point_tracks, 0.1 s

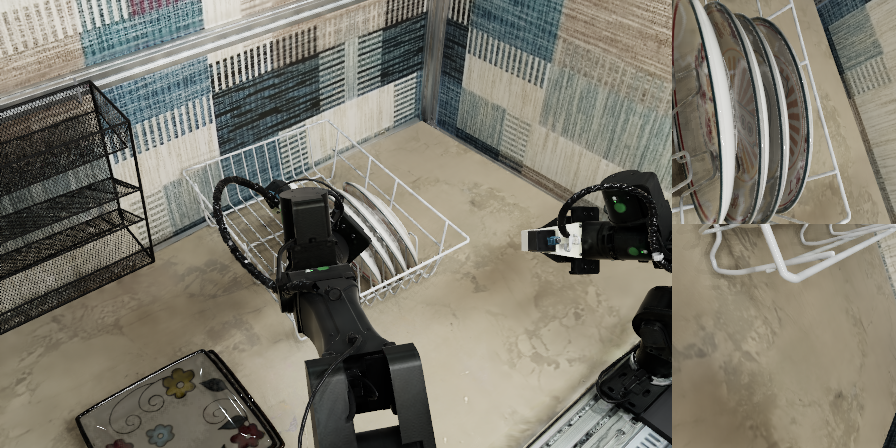R 323 26 1121, -64 2 77, 0 -100 2, 22. L 9 10 1007, 23 -28 93, 67 -65 -36, 29. Camera 910, 1 -75 -66
0: (608.4, 240.3, 1.029)
1: (538.2, 253.2, 1.121)
2: (538.0, 227.1, 1.122)
10: (321.6, 258.7, 0.895)
11: (353.7, 220.0, 0.998)
12: (330.9, 241.9, 1.015)

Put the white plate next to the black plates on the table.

0: (615.1, 217.9, 1.020)
1: (538.1, 226.6, 1.103)
2: (540.5, 199.7, 1.103)
10: (324.4, 265.0, 0.915)
11: (353.4, 224.1, 1.018)
12: (332.2, 246.1, 1.035)
